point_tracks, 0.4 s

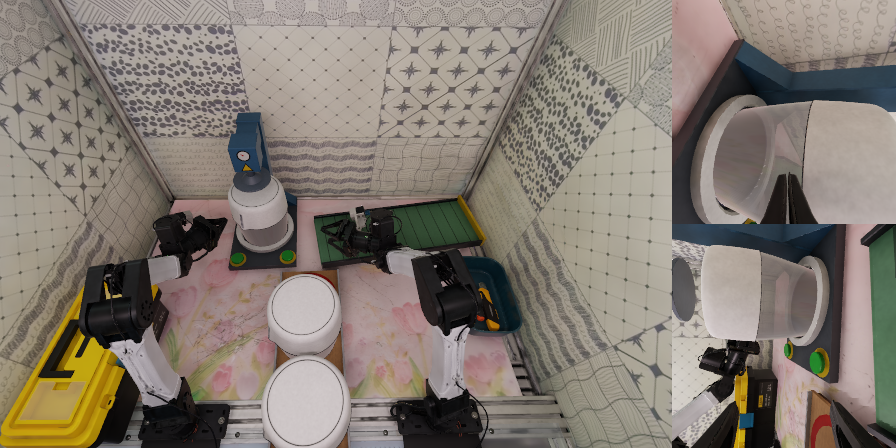R -22 35 942, -90 -14 41, 28 56 78, 68. L -359 -8 977, 42 -48 77, 25 -75 -61, 4. Camera 889, 1 -63 -77
0: (365.7, 241.8, 0.893)
1: (324.4, 227.7, 0.908)
2: (332.9, 242.9, 0.977)
10: (193.5, 241.3, 0.885)
11: (223.0, 218.7, 0.970)
12: (222.8, 224.3, 0.984)

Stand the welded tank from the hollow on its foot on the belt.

0: (335.1, 226.5, 0.954)
1: (296.0, 211.2, 0.937)
2: (299.6, 231.2, 1.007)
10: (184.1, 226.3, 0.937)
11: (223.5, 212.8, 0.972)
12: (225.4, 219.2, 0.984)
